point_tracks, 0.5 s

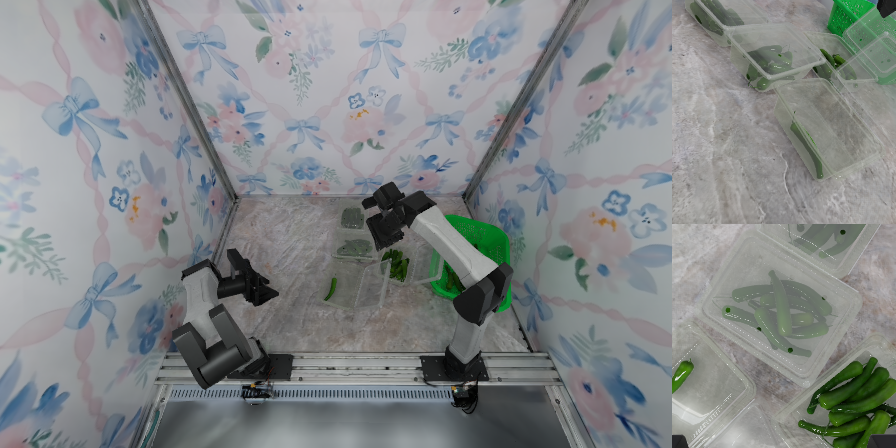R 155 78 813, -22 34 92, 88 -34 33, 32. L -215 212 801, 80 -9 60, 59 31 -74, 74. Camera 886, -1 -62 -78
0: (399.0, 236.9, 0.703)
1: (376.1, 250.3, 0.804)
2: (389.0, 244.5, 0.821)
10: (232.0, 298.7, 0.730)
11: (276.4, 296.3, 0.766)
12: (265.1, 281.7, 0.836)

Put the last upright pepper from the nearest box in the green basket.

0: (374.2, 258.0, 0.681)
1: (356.9, 267.5, 0.789)
2: (372.7, 263.9, 0.798)
10: (232.0, 298.6, 0.730)
11: (276.4, 296.2, 0.766)
12: (265.2, 281.6, 0.836)
